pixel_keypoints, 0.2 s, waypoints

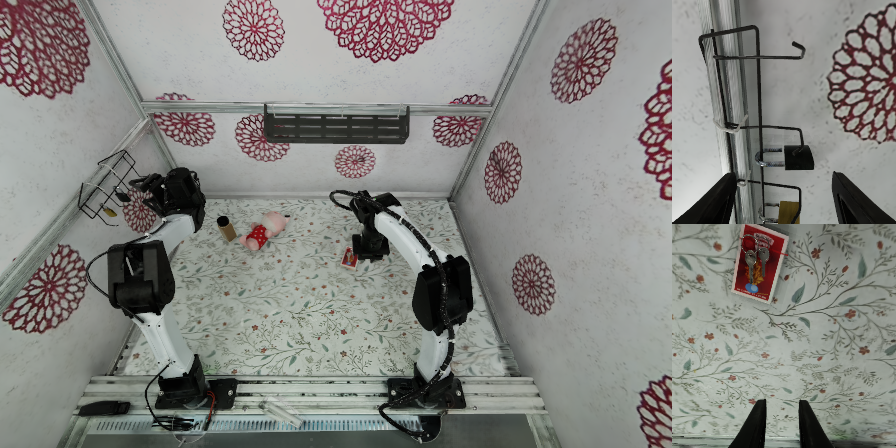R 95 108 851, -3 60 80, 100 1 3, 23. L -581 -93 829, -98 -16 13, -1 67 75, 69. Camera 878, 1 -65 -76

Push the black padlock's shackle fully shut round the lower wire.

R536519500526552500537552500 L343462501315470505298434497
